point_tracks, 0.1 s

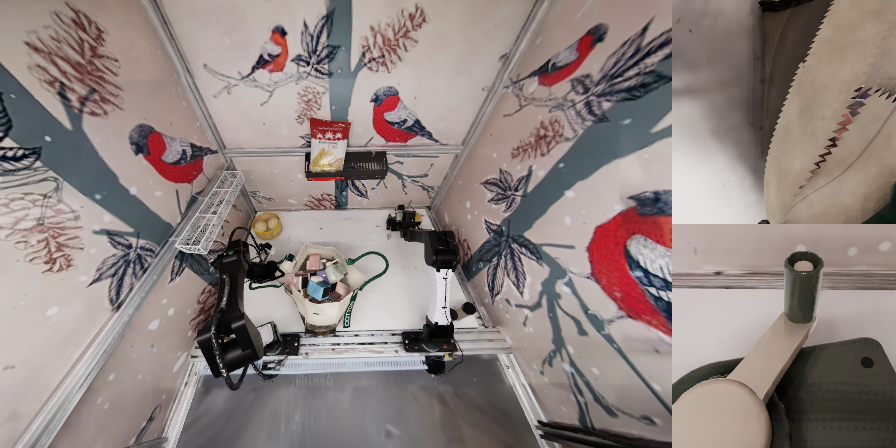R 352 -15 1126, -6 -27 96, 100 -3 5, 90. L -224 204 760, 53 32 78, 84 -32 -43, 11. Camera 884, 0 -65 -76
0: (402.8, 227.3, 1.011)
1: (385.8, 221.8, 1.123)
2: (403.8, 221.3, 1.129)
10: (254.7, 270.8, 0.666)
11: (283.2, 273.8, 0.753)
12: (277.8, 275.3, 0.766)

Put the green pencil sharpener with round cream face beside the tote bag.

0: (403.4, 227.6, 1.021)
1: (390.4, 221.5, 1.135)
2: (401.9, 221.2, 1.136)
10: (254.7, 270.8, 0.665)
11: (282.7, 273.9, 0.754)
12: (278.3, 275.2, 0.765)
